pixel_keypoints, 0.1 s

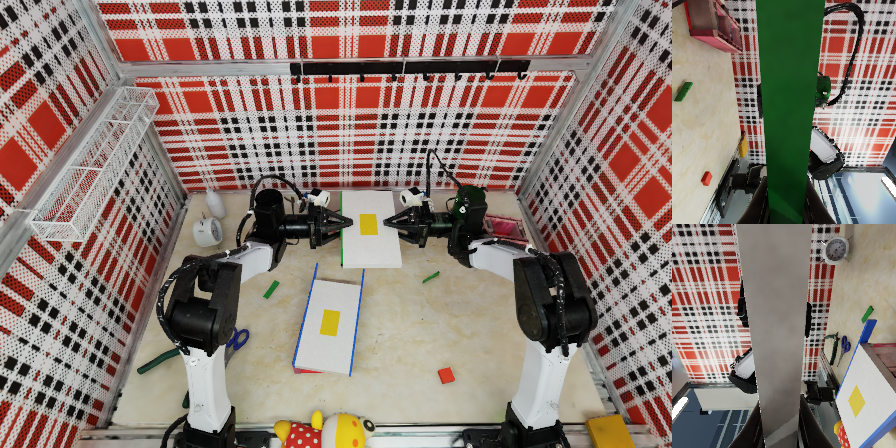R 123 4 840, -100 1 0, 1 65 76, 16. L 26 3 842, 100 -2 1, 0 -65 -76, 16. Camera 890, -1 -63 -77

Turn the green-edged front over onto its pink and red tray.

R602503503552501511551509497 L462505501513501506513508493
